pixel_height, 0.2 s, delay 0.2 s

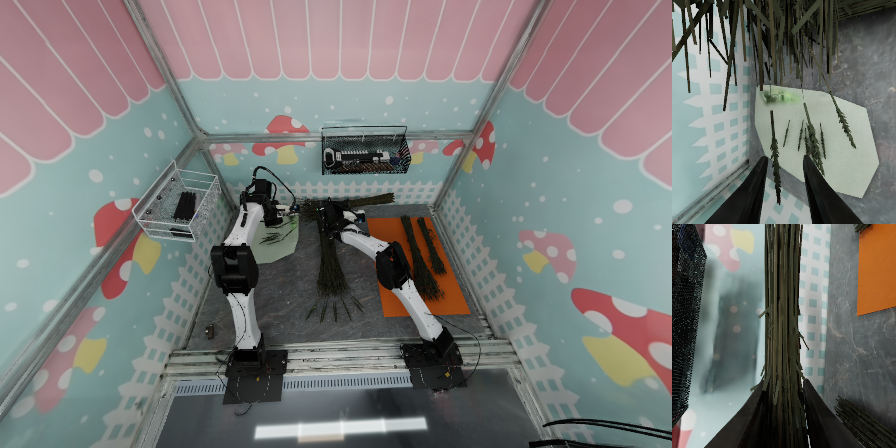R 66 702 710, 48 18 86, 9 96 -25, 37. L -243 715 641, 10 86 49, 19 47 -86, 37. Camera 884, 1 76 65, 100 -2 0

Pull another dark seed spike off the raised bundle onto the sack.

R348205182500500500463 L280215174502495501463
